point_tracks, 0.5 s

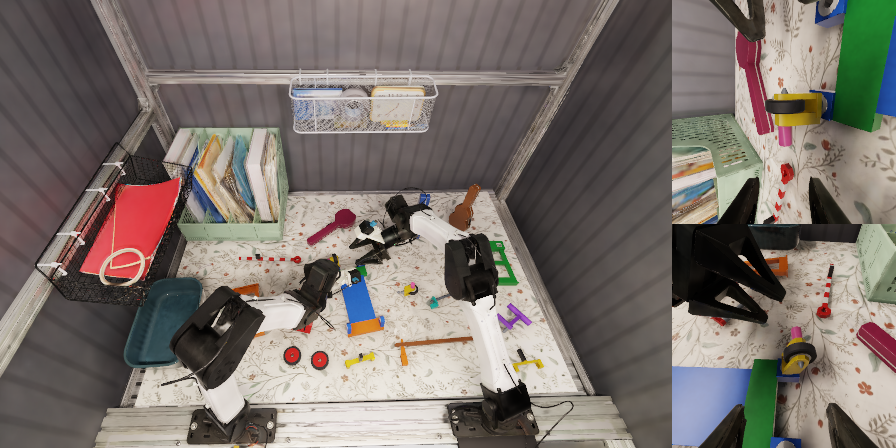R 64 92 984, -87 46 18, -26 -74 62, 55. L -45 132 947, 4 -32 95, 13 94 31, 33. Camera 894, 0 -63 -78
0: (391.8, 236.4, 0.962)
1: (360.4, 264.0, 0.961)
2: (353.1, 244.5, 1.008)
10: (317.2, 289.3, 0.833)
11: (322.2, 276.6, 0.955)
12: (319.6, 260.4, 0.938)

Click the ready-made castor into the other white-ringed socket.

0: (417.7, 238.4, 0.905)
1: (386.8, 267.9, 0.933)
2: (380.3, 251.2, 0.970)
10: (317.5, 289.6, 0.832)
11: (322.5, 276.9, 0.954)
12: (319.9, 260.7, 0.938)
